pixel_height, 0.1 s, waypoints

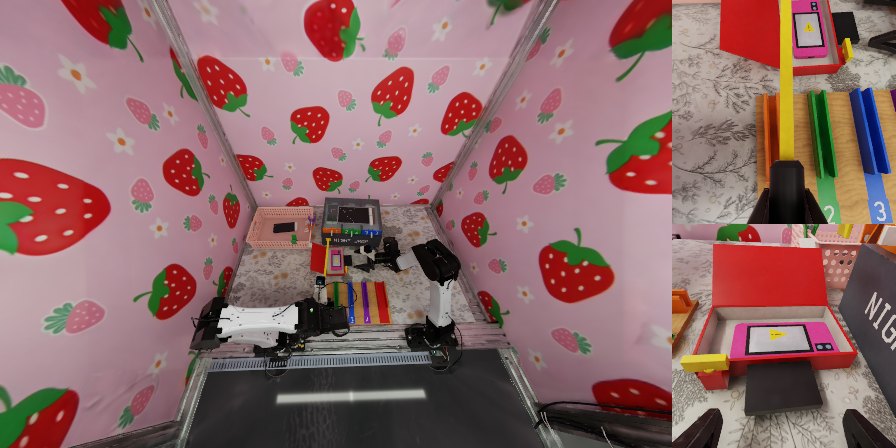R 107 856 469, -95 29 11, 9 -5 99, 81. L -52 762 237, 5 77 64, 100 -2 -5, 20. Camera 893, 0 77 63, 100 0 0

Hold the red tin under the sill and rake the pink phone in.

R358262028494500497501 L323301125497501501480
